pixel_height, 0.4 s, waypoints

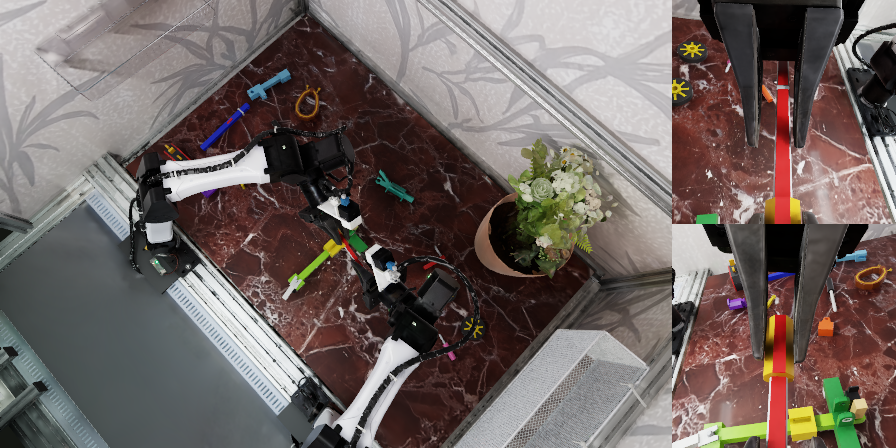R 51 930 122, -62 38 69, 78 19 60, 21. L 11 918 172, 43 49 -75, -77 -23 -60, 16. Camera 1166, 0 98 21, 100 0 0

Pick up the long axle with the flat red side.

R365267242499500501501 L341237248500500500484
